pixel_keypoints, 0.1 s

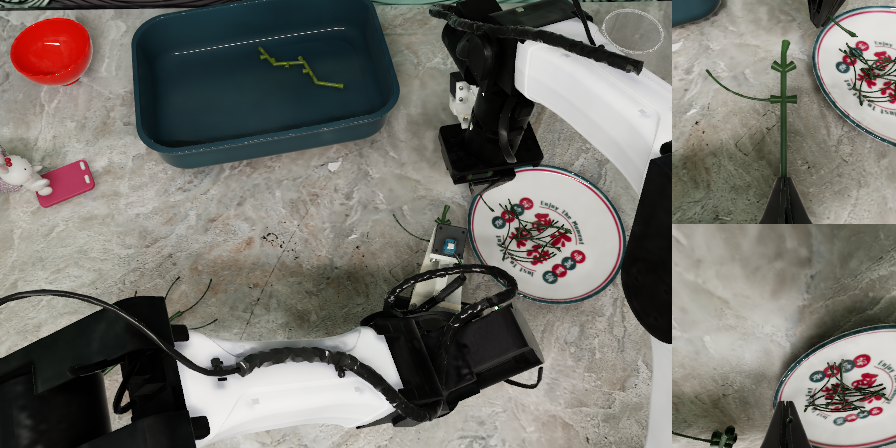R 172 -47 743, 2 48 87, 99 -16 6, 3. L 109 85 703, 16 -32 94, 98 20 -10, 4. Camera 716, -1 -45 -89

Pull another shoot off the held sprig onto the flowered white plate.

R691367522659453521673449521 L590686498601610499585605498
